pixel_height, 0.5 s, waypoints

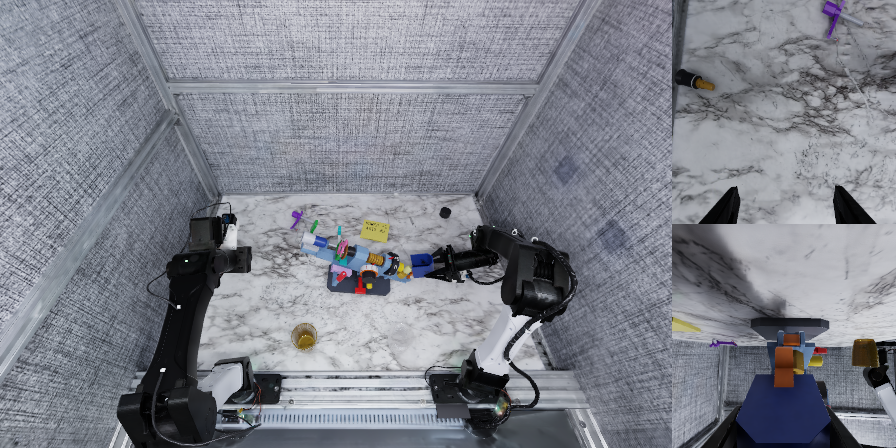R 295 785 455, -83 55 8, -8 2 -100, 48. L -272 661 420, 0 80 60, 100 0 -1, 60. Camera 878, 0 78 63, 100 0 0

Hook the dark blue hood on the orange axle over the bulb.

R427270095498502502486 L238257217500500500501
